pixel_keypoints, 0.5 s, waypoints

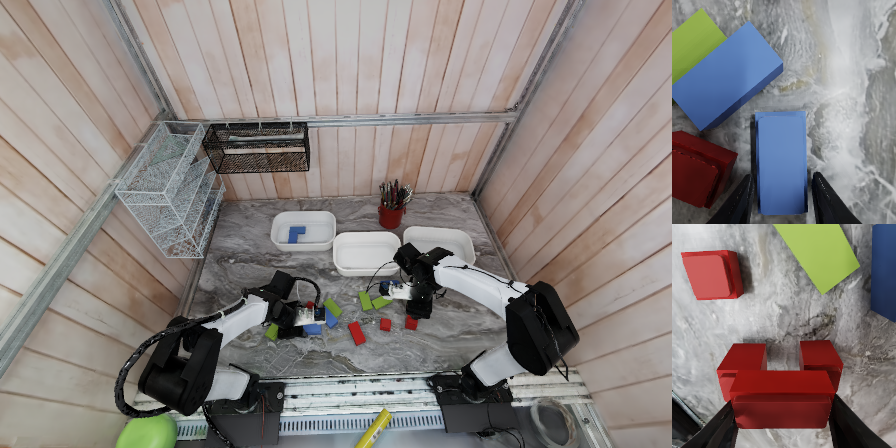R 242 253 852, 5 65 76, 25 -74 62, 63. L -98 323 869, 45 56 70, 2 78 -63, 42. Camera 897, -2 -63 -78

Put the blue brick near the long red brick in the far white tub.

R586596500579633515580615485 L446636503468660519468650488
